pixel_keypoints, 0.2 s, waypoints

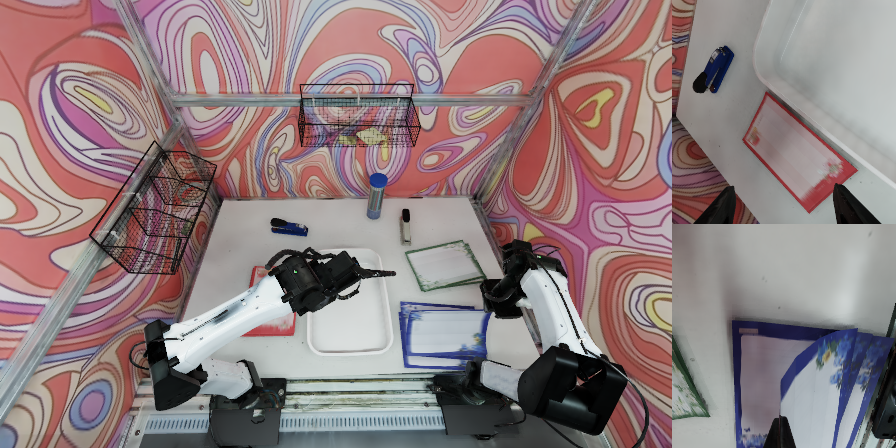R 427 241 773, 2 62 78, 3 78 -62, 1. L -57 148 710, -8 7 99, 47 88 -2, 60. Camera 882, 0 -64 -77

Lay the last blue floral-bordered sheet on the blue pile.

R668602513647626507648632514 L478597500486608500470563500
